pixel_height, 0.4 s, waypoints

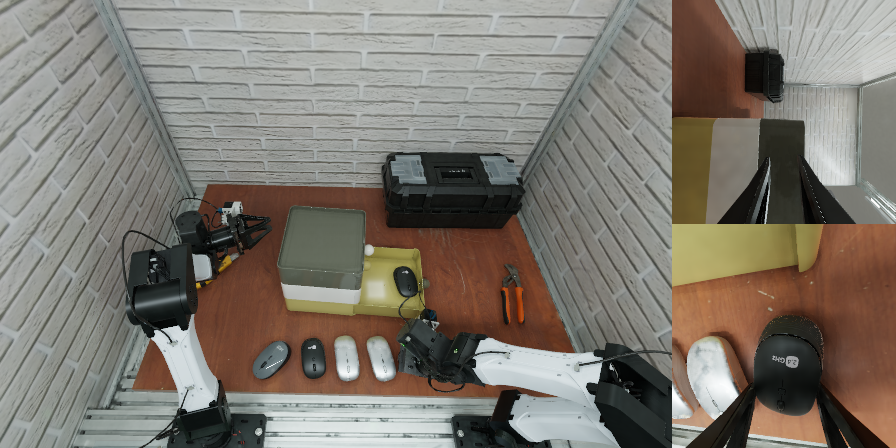R 199 856 275, -14 94 32, 98 19 -12, 58. L -180 696 571, 91 1 42, -1 -100 3, 30. Camera 880, 1 77 64, 100 -1 0

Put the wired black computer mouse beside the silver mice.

R414360025500500500513 L266225185500500500499
